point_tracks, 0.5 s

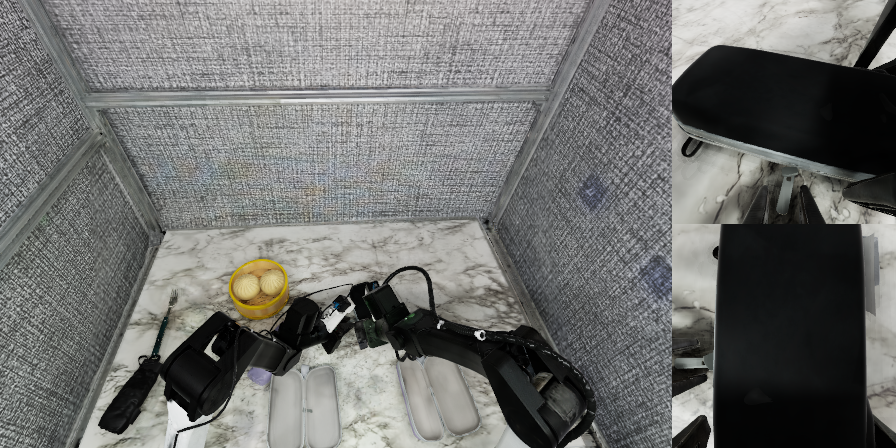R 107 274 891, -16 25 95, 95 -22 22, 92. L 32 269 913, 75 -3 66, 54 60 -59, 18. Camera 864, 1 -69 -72
0: (390.9, 329.5, 0.777)
1: (356.7, 333.6, 0.879)
2: (396.0, 321.6, 0.903)
10: (312.4, 334.1, 0.834)
11: (351.7, 328.9, 0.902)
12: (343.9, 317.9, 0.924)

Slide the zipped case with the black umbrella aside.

0: (391.2, 329.4, 0.785)
1: (357.3, 334.8, 0.886)
2: (396.1, 322.5, 0.912)
10: (312.4, 334.0, 0.834)
11: (351.8, 329.1, 0.902)
12: (343.8, 317.8, 0.925)
